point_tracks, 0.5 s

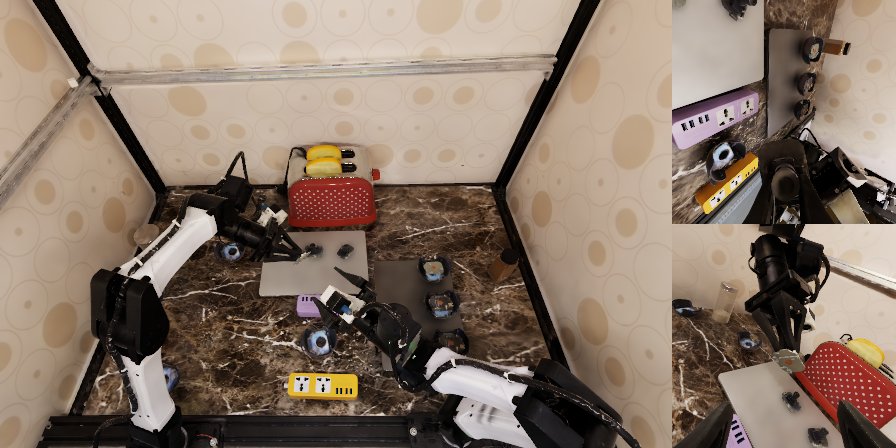R -16 133 766, -72 -53 44, 61 -79 4, 76. L -98 69 837, 84 41 35, 54 -58 -61, 18. Camera 903, -3 -61 -79
0: (371.3, 322.7, 0.714)
1: (314.8, 304.0, 0.765)
2: (341.9, 268.4, 0.768)
10: (246.5, 232.7, 0.795)
11: (297.8, 249.1, 0.826)
12: (290.3, 257.7, 0.849)

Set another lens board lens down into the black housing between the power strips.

0: (351.1, 313.9, 0.719)
1: (298.4, 288.5, 0.769)
2: (327.7, 256.2, 0.760)
10: (243.1, 237.0, 0.768)
11: (297.1, 252.7, 0.780)
12: (293.7, 260.1, 0.793)
